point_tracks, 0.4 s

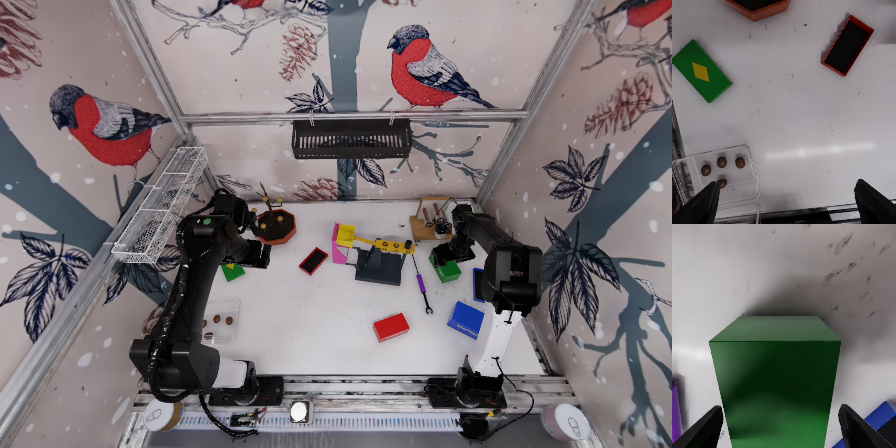R 400 138 976, 0 59 81, 97 -20 14, 78. L -240 103 767, 5 39 92, 99 7 -9, 90. Camera 899, -2 -64 -77
0: (459.5, 244.7, 0.879)
1: (434.8, 265.4, 0.969)
2: (459.7, 259.4, 0.983)
10: (234.0, 246.9, 0.657)
11: (269.8, 262.1, 0.762)
12: (232.0, 258.7, 0.772)

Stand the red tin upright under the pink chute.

0: (463.9, 242.5, 0.784)
1: (435.8, 267.2, 0.867)
2: (455.2, 253.1, 0.902)
